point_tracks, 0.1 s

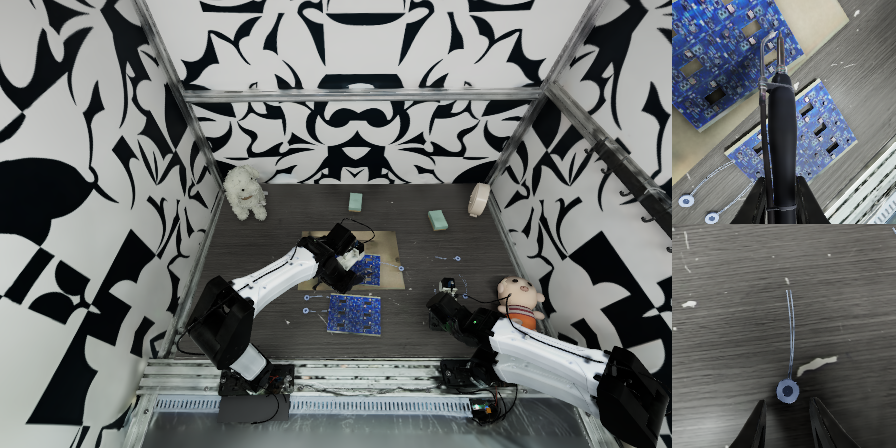R 323 279 888, 5 9 99, 100 5 -5, 33. L 30 182 840, 36 51 78, 73 37 -57, 18. Camera 900, 0 -60 -80
0: (453.1, 322.8, 0.769)
1: (430.7, 312.5, 0.890)
2: (447.8, 313.6, 0.887)
10: (331.0, 269.9, 0.746)
11: (351.0, 288.6, 0.829)
12: (341.3, 282.2, 0.851)

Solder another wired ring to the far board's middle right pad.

0: (452.8, 320.7, 0.769)
1: (430.8, 307.8, 0.891)
2: (448.2, 309.6, 0.887)
10: (331.0, 269.9, 0.746)
11: (348.6, 287.0, 0.835)
12: (343.5, 283.6, 0.846)
